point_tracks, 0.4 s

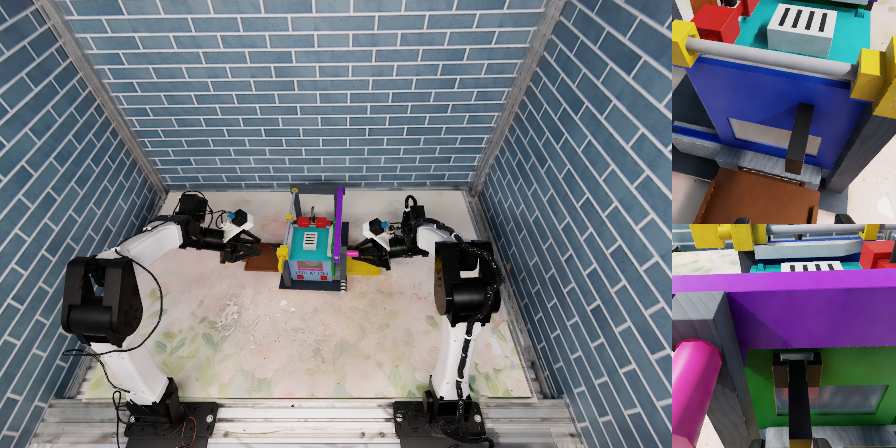R 57 80 897, -96 15 23, 4 -76 64, 24. L -220 61 892, 86 18 47, 19 75 -64, 40. Camera 875, -2 -63 -78
0: (400.3, 247.2, 0.870)
1: (356.6, 259.4, 0.883)
2: (356.5, 246.4, 0.911)
10: (210.4, 239.3, 0.835)
11: (256.4, 255.2, 0.873)
12: (255.7, 237.9, 0.911)

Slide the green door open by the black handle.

0: (396.1, 245.5, 0.871)
1: (352.5, 257.3, 0.887)
2: (352.7, 244.2, 0.914)
10: (198.6, 237.3, 0.815)
11: (246.2, 254.1, 0.851)
12: (246.2, 235.8, 0.889)
